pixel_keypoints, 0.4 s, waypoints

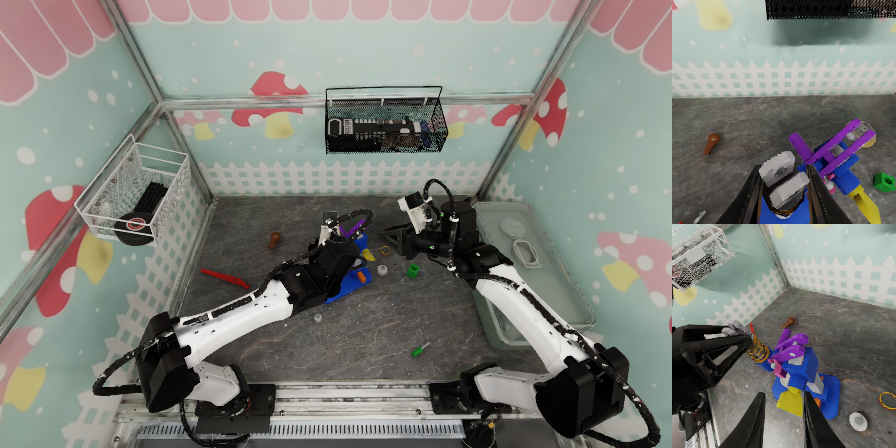R 130 27 739, -80 -13 59, 60 -30 74, 27. L -8 34 755, 6 -50 86, 100 3 -5, 31. Camera 883, 0 -63 -78

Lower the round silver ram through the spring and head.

R596527499545520495555510503 L493562503508521502485520503
